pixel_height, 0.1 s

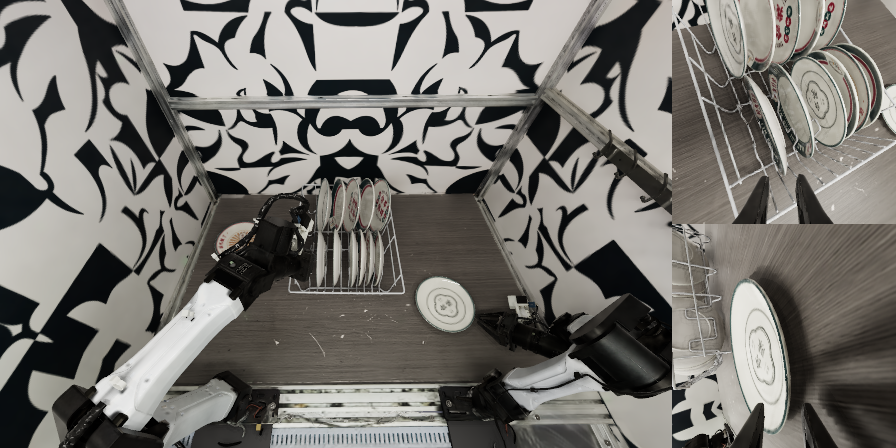R 437 769 257, -61 54 58, 48 83 -27, 25. L -67 572 350, 39 71 59, 90 -14 -42, 18. Camera 803, 1 78 63, 100 -1 0

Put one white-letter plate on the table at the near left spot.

R484325063491496510501 L306262216483492486499
